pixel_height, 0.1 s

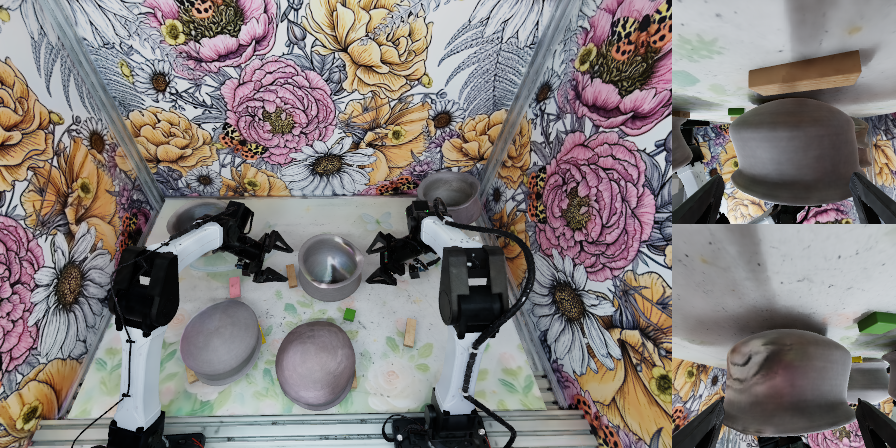R 99 762 521, -70 71 6, -7 0 -100, 93. L -136 773 531, 82 56 -5, 8 -2 100, 93. Camera 862, 0 75 66, 100 0 0

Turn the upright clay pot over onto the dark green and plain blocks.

R371265100500500500500 L285263092498499497501
